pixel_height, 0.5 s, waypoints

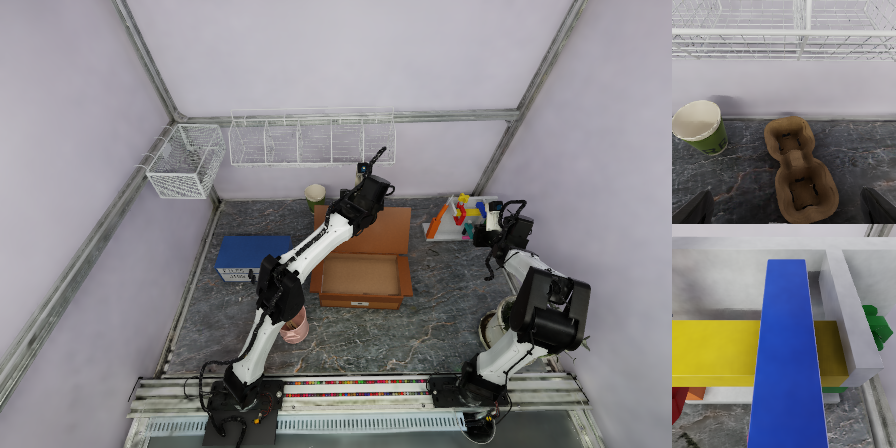R 484 744 588, -2 51 86, 100 0 2, 12. L 73 628 638, 0 46 89, 100 -1 1, 88. Camera 888, -1 77 63, 100 1 0

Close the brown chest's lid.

R478228142499500501488 L363202233490508503499
